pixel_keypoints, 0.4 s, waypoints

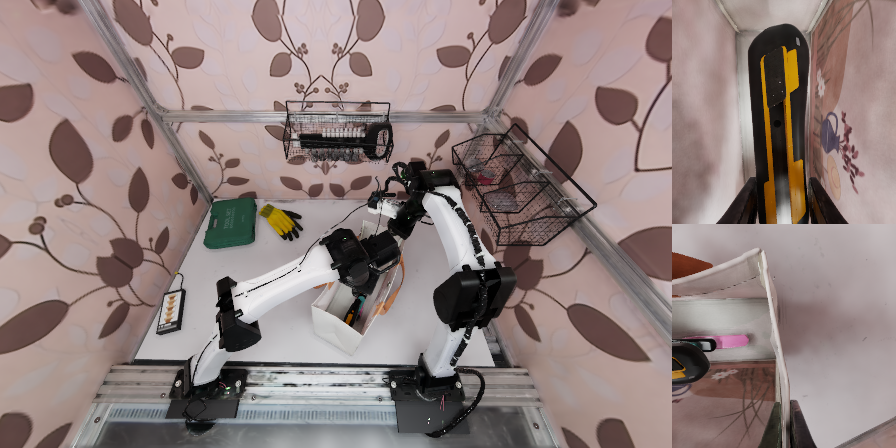R 175 25 712, -23 48 85, 51 -68 52, 4. L 67 162 644, 16 42 89, 88 36 -32, 35. Camera 798, 0 -63 -78

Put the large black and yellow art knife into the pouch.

R575484505556518504558514498 L523575641528597618523593600
